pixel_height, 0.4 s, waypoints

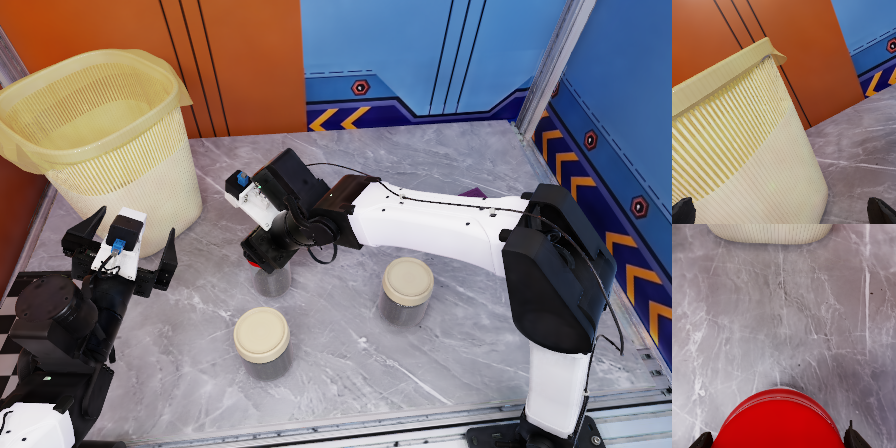R -118 579 429, -54 76 36, 55 0 84, 66. L -285 489 388, 7 -2 100, 89 45 -5, 93. Camera 714, 1 78 63, 100 -1 0

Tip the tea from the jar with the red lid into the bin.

R274225201512479506459 L198239224500535500500
